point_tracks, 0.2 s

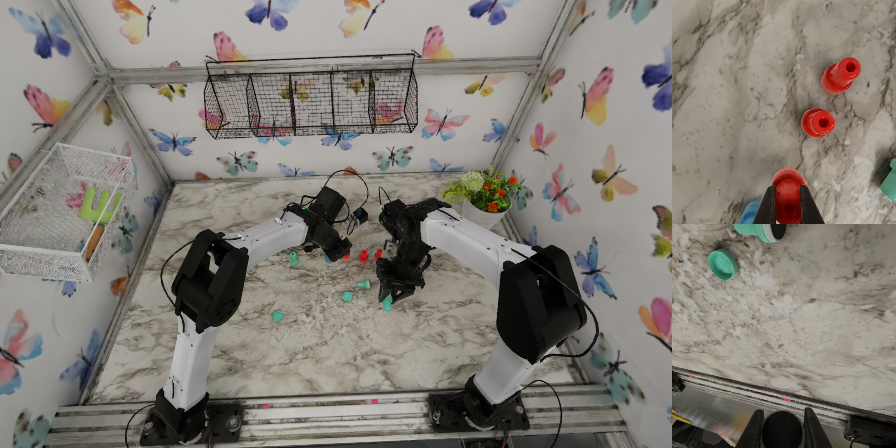R 119 170 746, -27 79 56, 96 21 17, 25. L 23 70 894, 43 33 84, 53 67 -53, 17. Camera 808, -1 -62 -78
0: (407.4, 259.5, 0.679)
1: (378.1, 295.2, 0.742)
2: (396.1, 298.4, 0.750)
10: (324.4, 236.1, 0.793)
11: (347.7, 253.6, 0.884)
12: (340.6, 244.4, 0.903)

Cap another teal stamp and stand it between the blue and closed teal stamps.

0: (407.0, 259.3, 0.677)
1: (382.7, 296.1, 0.742)
2: (390.8, 297.5, 0.746)
10: (325.6, 236.0, 0.800)
11: (347.2, 253.1, 0.893)
12: (343.8, 247.8, 0.905)
